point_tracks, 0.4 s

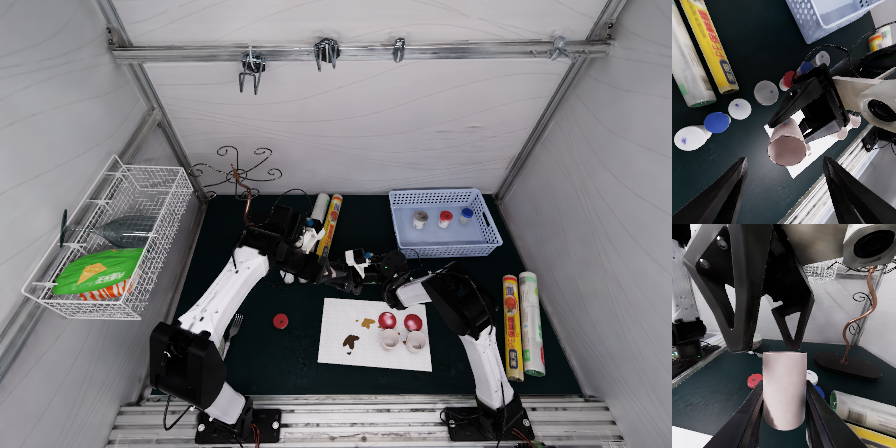R -22 140 862, -99 0 -11, -6 -82 57, 36. L -51 122 819, 51 36 78, 79 17 -59, 79. Camera 905, -1 -62 -78
0: (370.2, 273.4, 0.876)
1: (328.6, 283.4, 0.846)
2: (327.6, 265.2, 0.878)
10: (288.3, 257.9, 0.725)
11: (331.4, 275.2, 0.789)
12: (303.4, 265.4, 0.848)

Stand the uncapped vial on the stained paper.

0: (370.2, 273.4, 0.876)
1: (328.4, 281.2, 0.850)
2: (327.7, 267.2, 0.874)
10: (293.2, 258.8, 0.739)
11: (335.9, 274.1, 0.804)
12: (307.9, 264.7, 0.863)
